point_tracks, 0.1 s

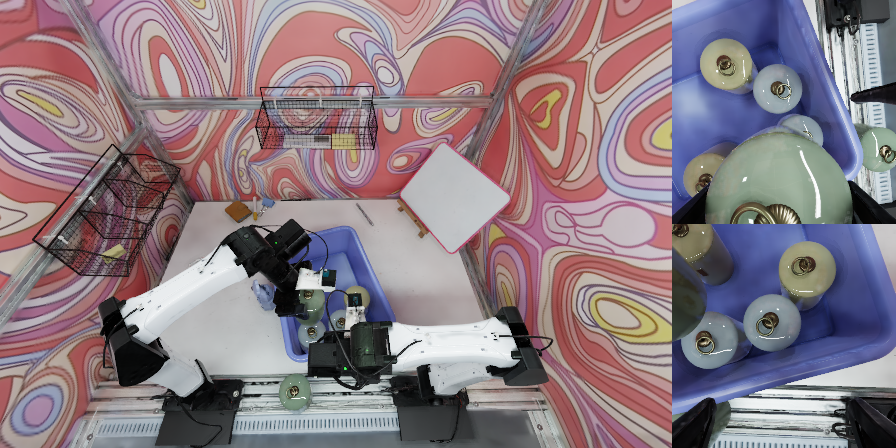R 40 283 668, -5 19 98, 100 -1 5, 93. L -72 189 691, 41 65 64, -10 73 -68, 81. Camera 881, -1 -64 -77
0: (358.6, 353.9, 0.550)
1: (329.1, 341.3, 0.665)
2: (375.4, 339.8, 0.671)
10: (281.6, 273.8, 0.614)
11: (303.9, 318.6, 0.656)
12: (310.6, 281.6, 0.725)

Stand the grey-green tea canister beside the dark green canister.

0: (364.3, 351.0, 0.563)
1: (337.9, 339.1, 0.682)
2: (383.6, 339.4, 0.679)
10: (263.6, 287.2, 0.581)
11: (293.2, 324.7, 0.636)
12: (297.4, 294.3, 0.685)
